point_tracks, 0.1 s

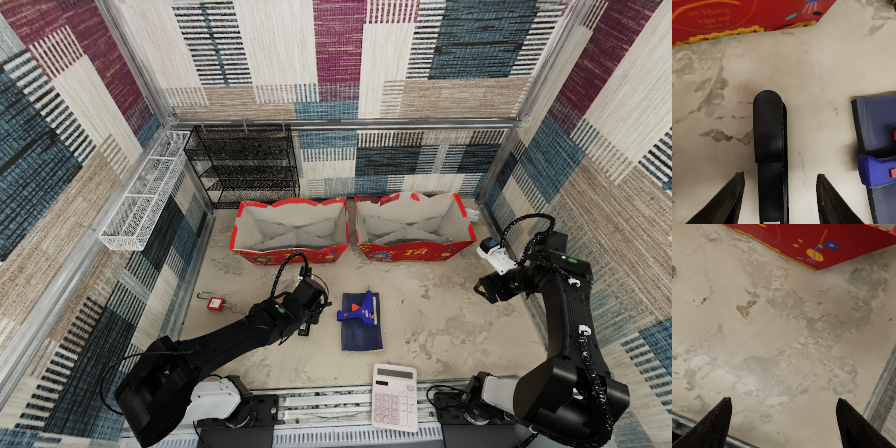R 415 162 781, -17 28 95, 90 -35 26, 77. L -86 240 863, 11 8 99, 99 10 -12, 54. Camera 903, -1 -64 -77
0: (523.8, 279.4, 0.668)
1: (475.2, 291.0, 0.768)
2: (502.5, 276.6, 0.794)
10: (297.6, 312.9, 0.744)
11: (319.3, 305.6, 0.859)
12: (295.3, 302.3, 0.867)

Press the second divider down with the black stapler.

0: (523.8, 279.4, 0.668)
1: (475.0, 291.1, 0.768)
2: (502.6, 276.5, 0.794)
10: (292.7, 313.0, 0.705)
11: (315.0, 305.6, 0.821)
12: (289.6, 302.8, 0.827)
